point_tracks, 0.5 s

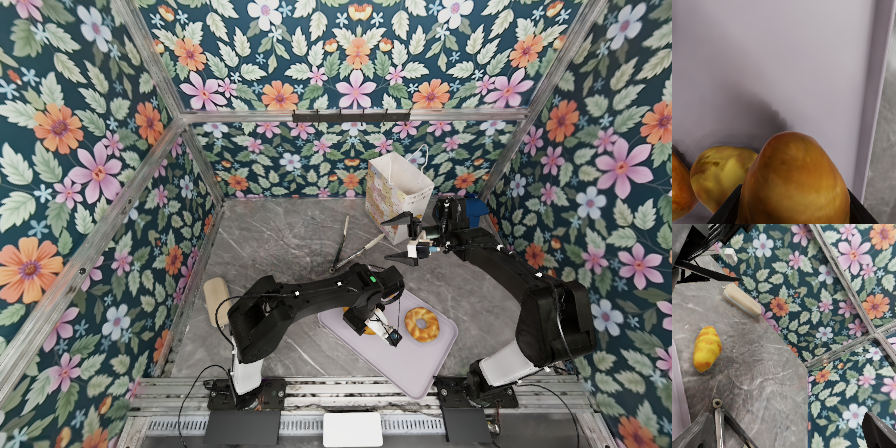R 141 46 746, -99 12 11, -14 -96 -23, 92. L 81 284 799, 7 63 77, -71 58 -41, 57. Camera 881, -1 -63 -77
0: (432.8, 235.7, 0.732)
1: (389.6, 260.0, 0.758)
2: (385.5, 221.0, 0.733)
10: (364.2, 304.8, 0.706)
11: (354.9, 331.0, 0.784)
12: (372.4, 311.9, 0.815)

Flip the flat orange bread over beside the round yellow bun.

0: (432.8, 235.7, 0.732)
1: (389.6, 260.0, 0.758)
2: (385.5, 220.9, 0.733)
10: (365.7, 313.6, 0.731)
11: (349.5, 338.5, 0.801)
12: (365.5, 321.4, 0.840)
